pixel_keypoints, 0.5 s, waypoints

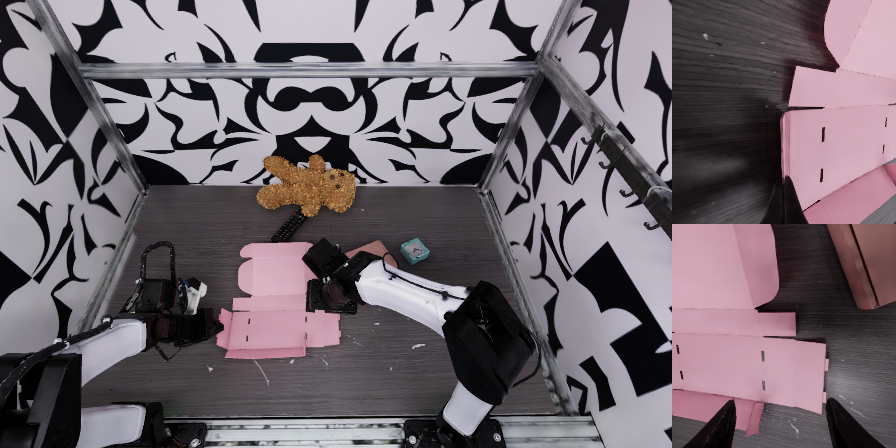R -25 187 849, -24 40 88, 97 11 22, 66. L -285 252 881, 47 24 85, 86 -35 -38, 1. Camera 878, 1 -63 -78

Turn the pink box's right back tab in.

R514601557471605527503606558 L343654500386653502382655498
